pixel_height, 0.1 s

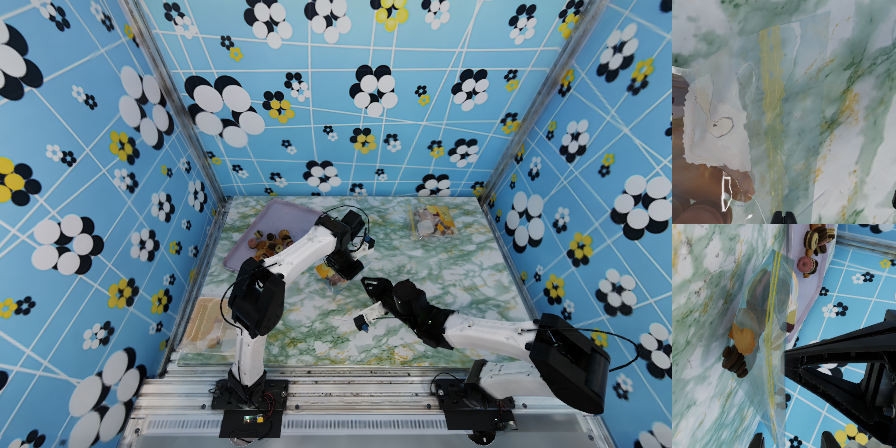R 89 751 385, -58 38 72, -42 -90 14, 28. L 41 771 419, 26 96 -4, 63 -20 -75, 2. Camera 886, 0 77 63, 100 1 0

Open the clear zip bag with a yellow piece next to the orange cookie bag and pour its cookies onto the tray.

R367281140502502502499 L350276132502498497498
